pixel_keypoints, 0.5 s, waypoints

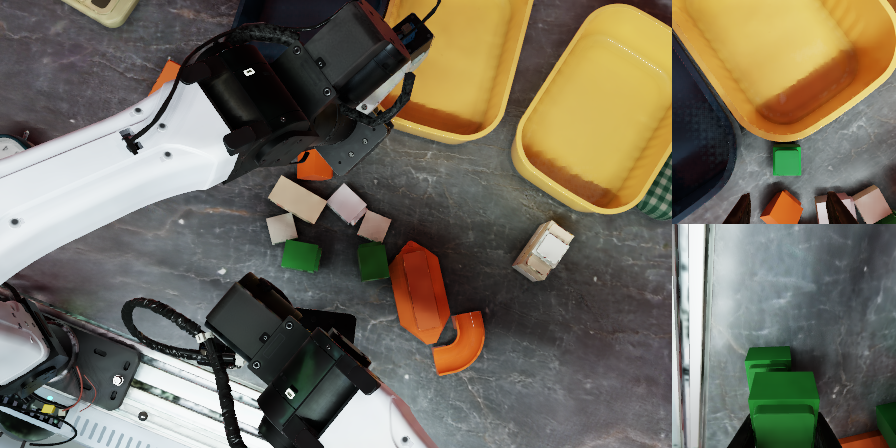R -21 145 671, -3 11 99, 12 -99 12, 31. L 24 -116 653, 34 -15 93, 64 76 -11, 46. Camera 743, 2 -15 -99

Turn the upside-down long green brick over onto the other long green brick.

R484721506485718506487691502 L480334501544373500500301502
